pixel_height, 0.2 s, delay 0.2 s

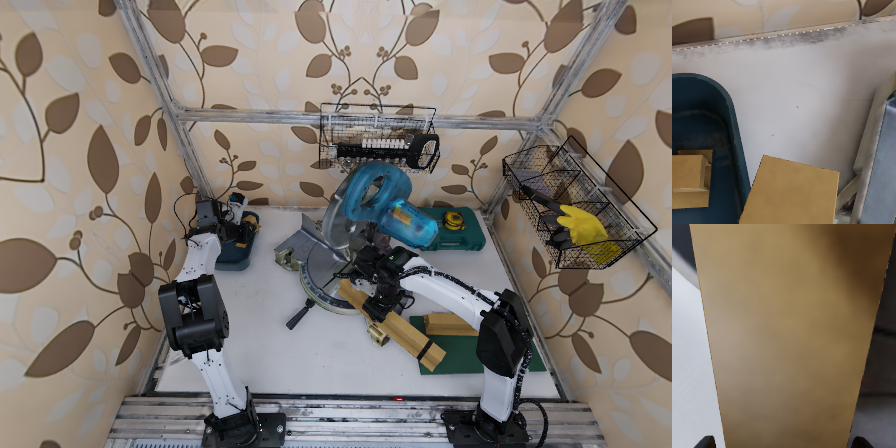R 145 803 360, 1 100 0, 67 0 75, 64. L -271 745 616, 32 64 69, 94 -13 -31, 26. Camera 909, 1 76 65, 100 -2 0

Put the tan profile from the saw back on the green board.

R381311106500500500499 L234232142480477509480
